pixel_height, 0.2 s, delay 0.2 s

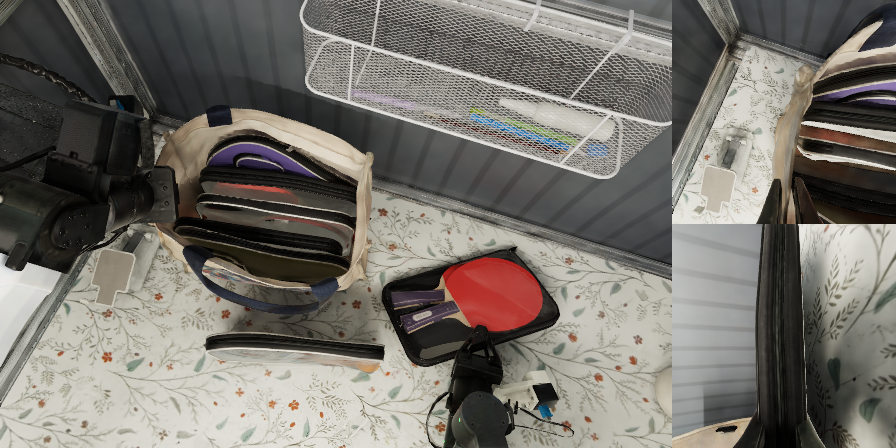R 256 716 115, 34 30 89, 8 93 -35, 17. L -235 532 284, -3 82 57, 100 1 4, 8. Camera 779, 2 92 40, 100 -3 0

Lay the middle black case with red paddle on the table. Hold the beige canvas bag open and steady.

R486333063511508502484 L157188247500500500492
